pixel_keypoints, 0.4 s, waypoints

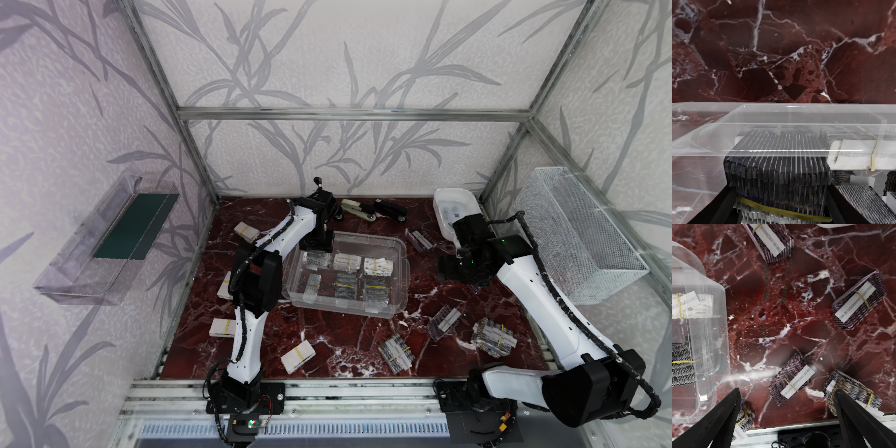R 328 143 787, 3 36 93, 99 11 -7, 81. L -59 86 957, 2 50 86, 99 9 -8, 59. Camera 883, 1 -63 -77

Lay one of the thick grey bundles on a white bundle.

R635563500601574500635580500 L480516519488542518477540514
